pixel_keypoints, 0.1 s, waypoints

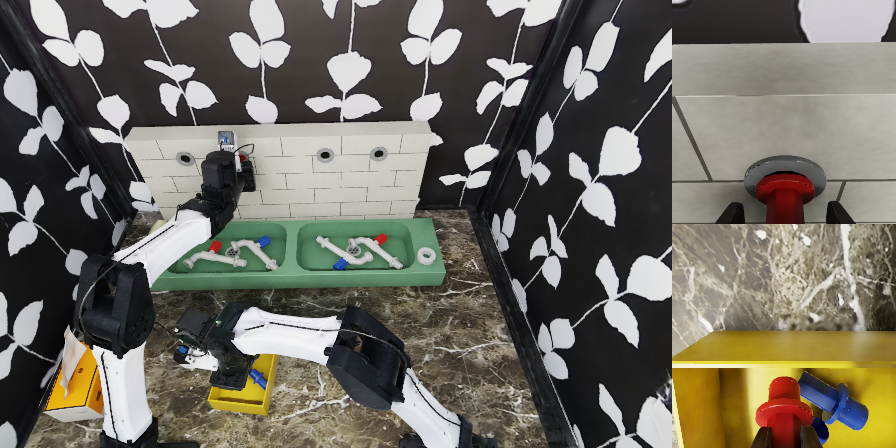R -221 327 802, -19 63 75, 10 -75 66, 18. L -246 -152 937, -5 -57 82, 100 -3 3, 44. Camera 889, 0 -67 -74

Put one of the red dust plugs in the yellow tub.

R399696506401735512403721497 L393445499417410499389411499
